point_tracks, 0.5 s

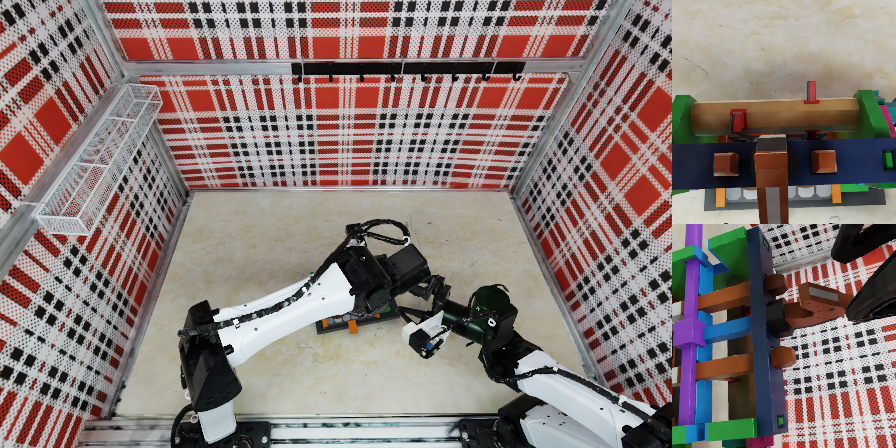R 149 158 769, -84 -29 46, 2 -86 -51, 78. L 41 114 749, -10 0 99, 98 -15 10, 36. Camera 886, 0 -64 -77
0: (458.9, 318.5, 0.715)
1: (401.4, 312.5, 0.794)
2: (406.6, 278.4, 0.744)
10: (365.7, 288.1, 0.629)
11: (368.1, 275.6, 0.751)
12: (342.2, 280.0, 0.746)

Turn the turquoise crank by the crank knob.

0: (458.9, 318.3, 0.715)
1: (401.4, 312.5, 0.795)
2: (406.7, 278.2, 0.744)
10: (365.4, 287.4, 0.627)
11: (367.0, 273.6, 0.749)
12: (341.0, 278.5, 0.743)
